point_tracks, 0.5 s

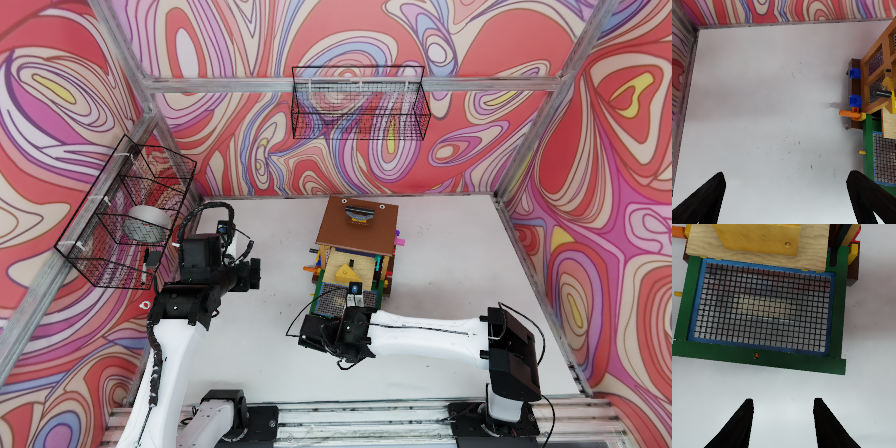R 42 256 793, 8 13 99, 99 6 -9, 43. L -230 101 758, 2 -10 99, 100 2 -2, 86. Camera 905, -1 -63 -77
0: (351.6, 339.2, 0.675)
1: (340.4, 327.0, 0.796)
2: (366.1, 329.4, 0.790)
10: (218.5, 281.0, 0.639)
11: (260.7, 267.4, 0.757)
12: (215.8, 266.3, 0.759)

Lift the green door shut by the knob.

0: (331.4, 364.3, 0.711)
1: (331.8, 334.0, 0.832)
2: (355.7, 339.4, 0.818)
10: (217.6, 282.5, 0.633)
11: (260.8, 269.7, 0.751)
12: (215.3, 268.2, 0.754)
